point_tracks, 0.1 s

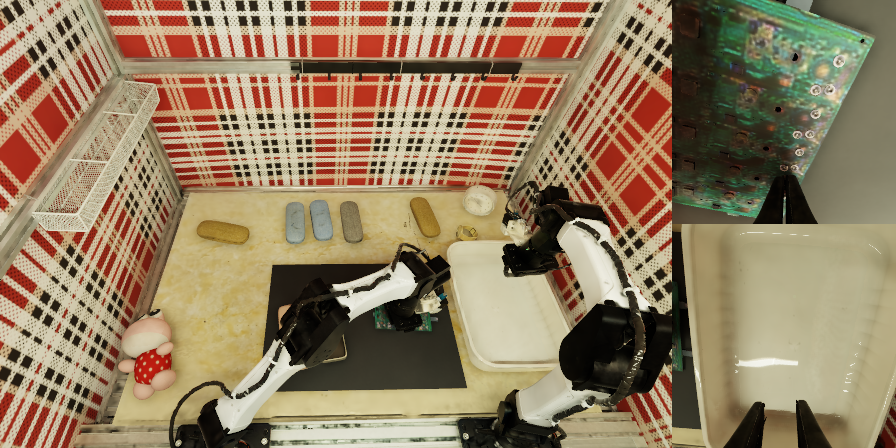R 420 113 848, -3 51 86, 99 -8 9, 20. L 157 253 917, -2 63 77, 24 75 -61, 3. Camera 895, 1 -64 -77
0: (539.3, 249.0, 0.744)
1: (504.8, 272.2, 0.846)
2: (520.7, 270.7, 0.850)
10: (405.0, 300.4, 0.825)
11: (398.8, 326.5, 0.910)
12: (395.6, 318.1, 0.925)

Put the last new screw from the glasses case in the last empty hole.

0: (539.4, 249.1, 0.744)
1: (504.7, 272.2, 0.846)
2: (520.7, 270.7, 0.850)
10: (405.0, 301.1, 0.828)
11: (398.2, 326.6, 0.914)
12: (395.6, 319.4, 0.927)
